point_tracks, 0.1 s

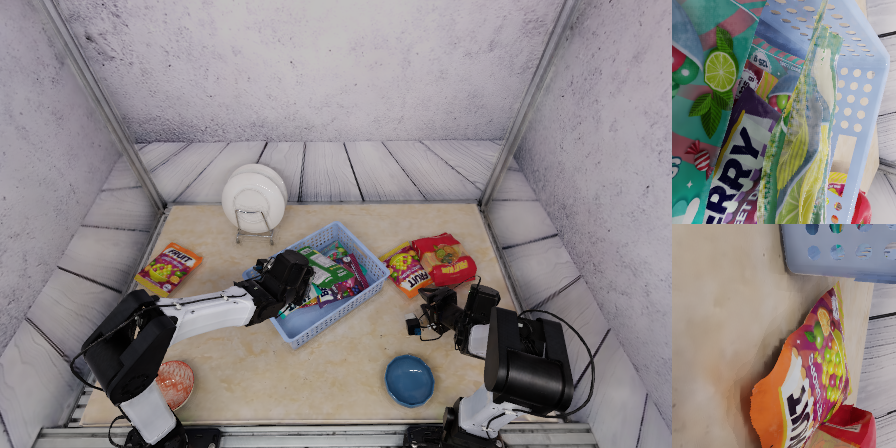R 240 204 937, -45 -23 86, -16 -93 -33, 46. L -74 132 918, 31 -14 94, 30 -93 -23, 17. Camera 893, -1 -66 -75
0: (457.7, 319.5, 0.833)
1: (425.1, 309.3, 0.948)
2: (423.2, 288.5, 0.926)
10: (288.4, 287.5, 0.805)
11: (310.1, 267.1, 0.914)
12: (306.2, 279.6, 0.923)

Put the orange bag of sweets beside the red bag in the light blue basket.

0: (461.4, 316.3, 0.830)
1: (430.2, 301.8, 0.946)
2: (428.1, 282.3, 0.918)
10: (292.1, 281.3, 0.796)
11: (314.0, 260.0, 0.902)
12: (312.4, 266.8, 0.909)
